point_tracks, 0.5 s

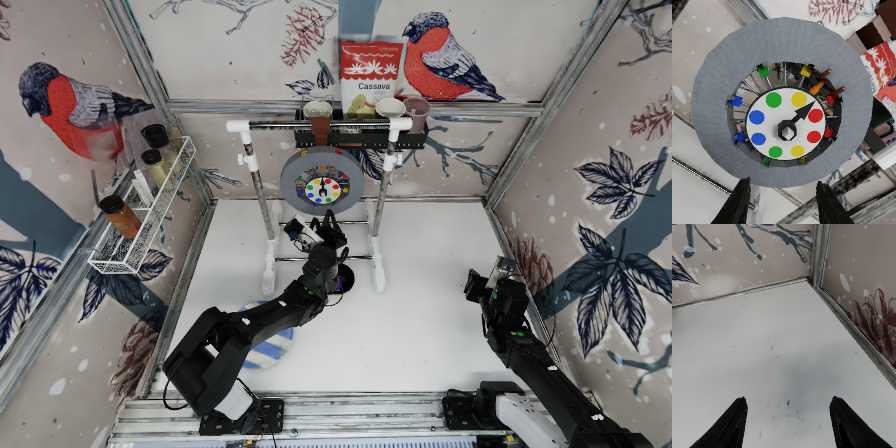R 418 149 840, 22 -44 87, 96 26 -11, 58. L -33 -16 778, -6 -82 56, 71 -43 -56, 43. Camera 894, 1 -63 -77
0: (492.3, 304.6, 0.736)
1: (468.3, 272.1, 0.844)
2: (496.0, 279.8, 0.836)
10: (325.0, 258.4, 0.710)
11: (331.7, 212.7, 0.760)
12: (315.4, 223.3, 0.795)

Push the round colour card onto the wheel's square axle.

0: (492.3, 304.6, 0.736)
1: (468.1, 272.0, 0.844)
2: (496.2, 279.8, 0.836)
10: (325.1, 235.3, 0.729)
11: (331.2, 194.7, 0.789)
12: (316.5, 205.7, 0.820)
